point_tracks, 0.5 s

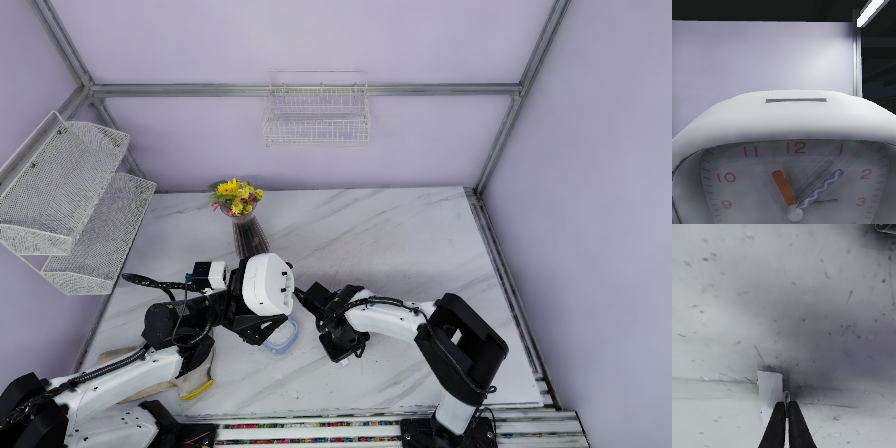R 20 309 867, 0 62 78, 86 -40 32, 1. L -87 110 571, 90 -29 -34, 1 78 -63, 90. Camera 889, 1 -63 -78
0: (345.1, 331.2, 0.773)
1: (340.5, 352.2, 0.863)
2: (347.9, 347.7, 0.870)
10: (223.6, 307.1, 0.612)
11: (279.1, 324.2, 0.537)
12: (284.8, 263.0, 0.606)

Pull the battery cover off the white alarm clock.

0: (345.4, 331.4, 0.775)
1: (338.0, 354.0, 0.863)
2: (350.5, 346.4, 0.874)
10: (223.6, 307.3, 0.612)
11: (280.2, 311.8, 0.550)
12: (283.8, 273.6, 0.593)
